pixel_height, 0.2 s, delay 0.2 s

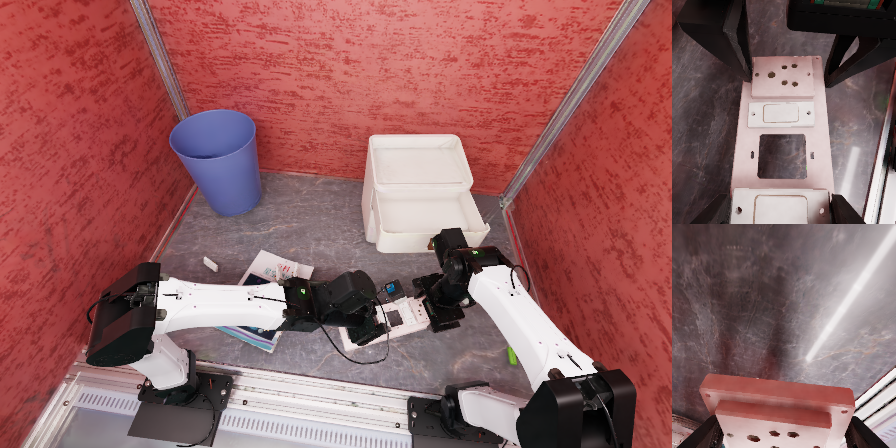R 226 689 291, -16 99 5, 26 9 -96, 69. L 116 664 267, 70 69 20, 27 0 -96, 56. Camera 821, 2 78 62, 100 -2 0

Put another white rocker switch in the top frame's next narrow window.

R425311132500500500485 L378320141499499502459
